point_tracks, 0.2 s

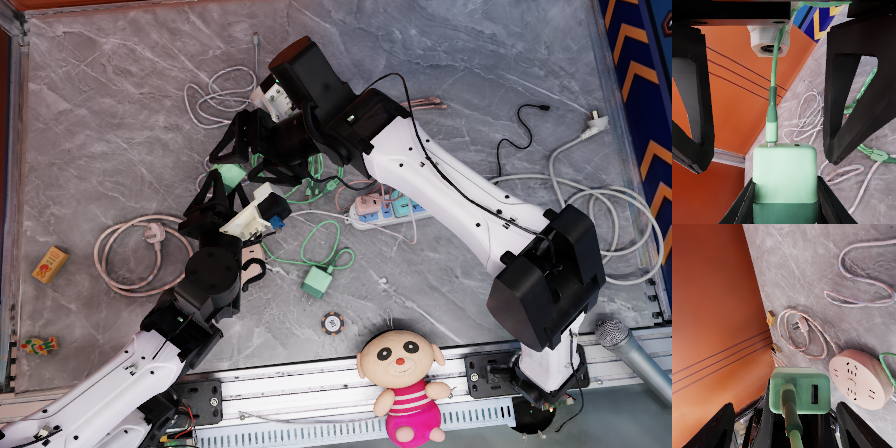R -142 -83 620, -83 27 49, 55 27 79, 71. L -166 -61 640, -5 -91 41, 55 31 78, 40. Camera 768, 0 -18 -98
0: (303.7, 135.3, 0.561)
1: (213.0, 153.6, 0.584)
2: (259.4, 177.2, 0.656)
10: (220.1, 259.3, 0.591)
11: (239.0, 190.5, 0.663)
12: (209.1, 175.0, 0.617)

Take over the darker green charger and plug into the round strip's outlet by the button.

0: (301.0, 134.0, 0.574)
1: (213.1, 150.7, 0.599)
2: (259.1, 175.3, 0.670)
10: (220.1, 259.3, 0.591)
11: (229.6, 185.6, 0.648)
12: (219.5, 180.4, 0.632)
